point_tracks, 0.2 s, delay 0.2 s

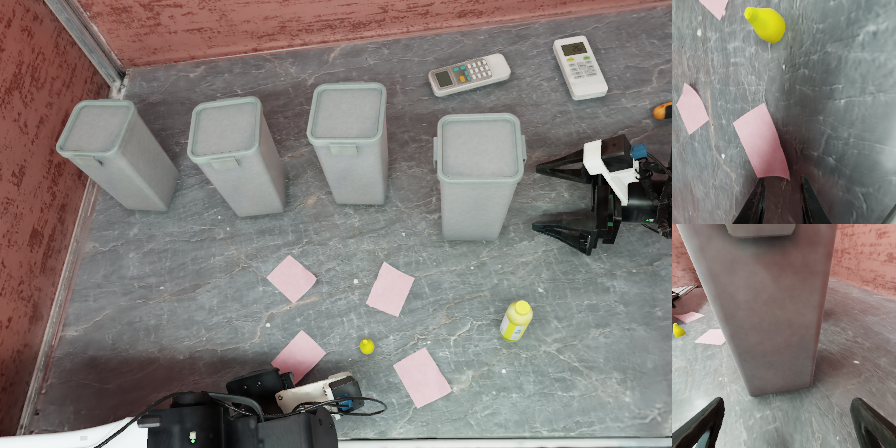R 289 -37 699, -92 -7 37, 25 -85 46, 92. L -62 214 658, 23 -8 97, 32 95 0, 22. Camera 697, -16 -46 -87
0: (645.4, 201.7, 0.654)
1: (542.5, 231.8, 0.673)
2: (547.6, 164.6, 0.725)
10: (252.8, 432.9, 0.542)
11: (293.9, 404.0, 0.659)
12: (283.5, 373.1, 0.658)

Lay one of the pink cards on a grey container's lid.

0: (645.4, 201.8, 0.654)
1: (542.5, 232.0, 0.673)
2: (547.5, 164.7, 0.725)
10: (276.6, 422.4, 0.555)
11: (295.8, 400.5, 0.675)
12: (287.6, 370.3, 0.674)
